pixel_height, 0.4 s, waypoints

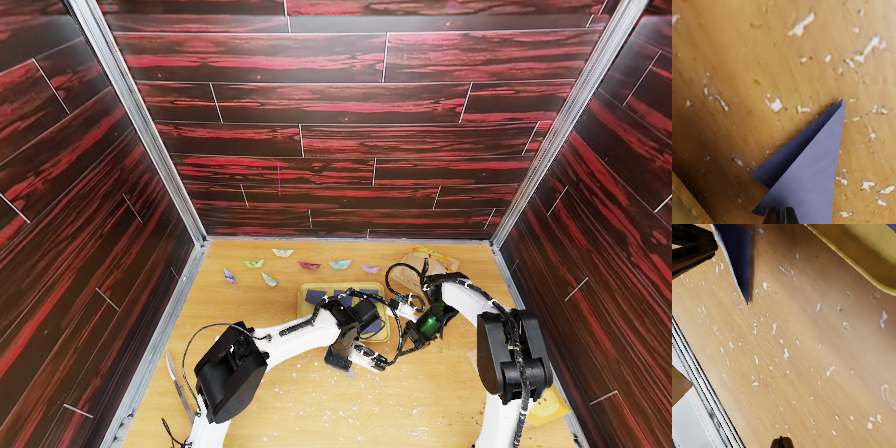R 168 810 317, -62 70 -36, 57 72 40, 0. L 13 846 314, 5 100 6, -38 7 -92, 0. Camera 888, -1 71 70, 100 1 0

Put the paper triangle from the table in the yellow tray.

R402353077499497501500 L345359043499499500500
